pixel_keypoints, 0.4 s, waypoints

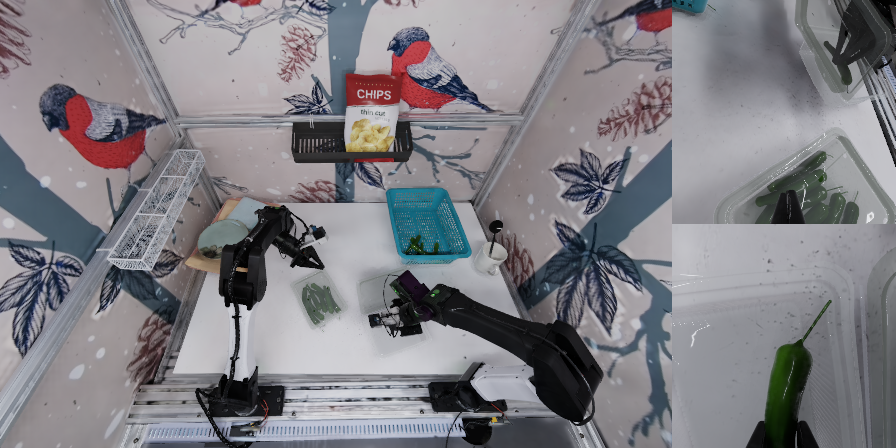R 178 304 836, -27 52 81, -15 -85 50, 15. L -51 137 892, 80 57 20, -9 44 -89, 0. Camera 898, 0 -64 -77

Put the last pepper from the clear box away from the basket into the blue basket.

R582624447563649454560636450 L454532500
